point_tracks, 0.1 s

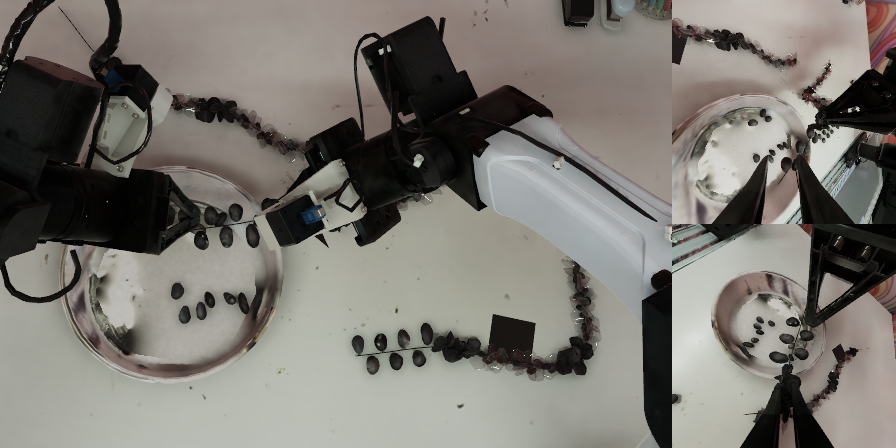R -45 -13 806, -78 30 55, -43 -90 -11, 10. L -142 -9 783, 52 6 85, 85 10 -52, 27. Camera 853, 7 -35 -94
0: (392.9, 164.7, 0.740)
1: (293.5, 223.9, 0.808)
2: (279.3, 194.6, 0.805)
10: (71.9, 203.3, 0.680)
11: (196.8, 216.8, 0.770)
12: (156.8, 211.9, 0.795)

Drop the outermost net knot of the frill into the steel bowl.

0: (392.7, 164.8, 0.739)
1: (291.2, 219.1, 0.807)
2: (281.7, 199.4, 0.805)
10: (72.0, 200.8, 0.678)
11: (198.1, 215.0, 0.767)
12: (157.9, 209.4, 0.792)
